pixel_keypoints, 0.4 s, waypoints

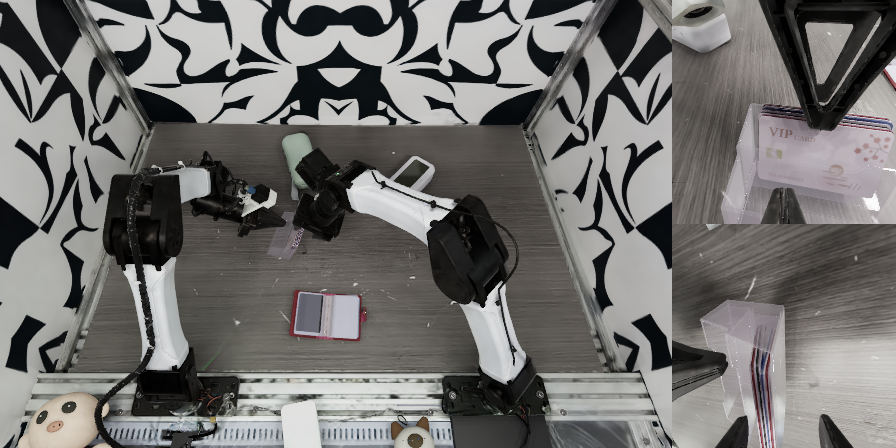R -68 13 881, -41 39 83, 87 42 24, 41. L -135 -3 916, 90 27 33, -8 86 -50, 0. Camera 839, 1 -51 -86

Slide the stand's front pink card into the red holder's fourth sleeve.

R493473484461497486481513485 L396484515442514522443504522
